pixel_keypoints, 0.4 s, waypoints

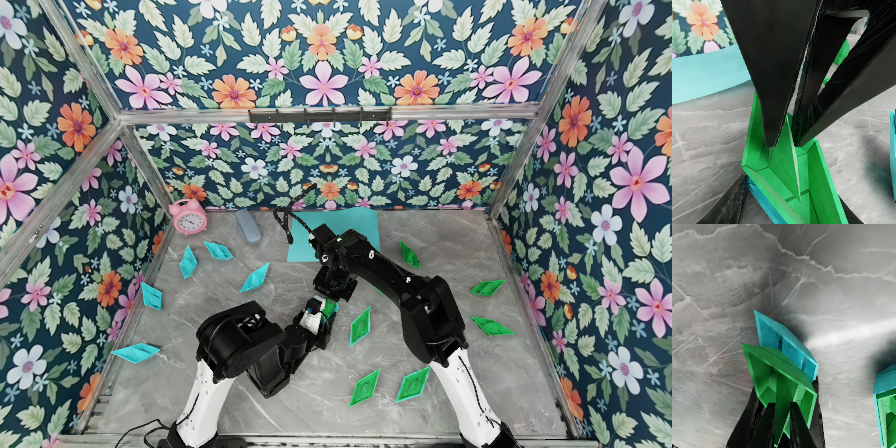R -17 204 922, -19 66 73, 89 43 -15, 10. L -29 247 948, 48 -47 74, 87 35 -34, 49. Camera 910, -3 -65 -76

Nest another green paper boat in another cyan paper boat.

R502582522491614520498619521 L466678500499638501480624498
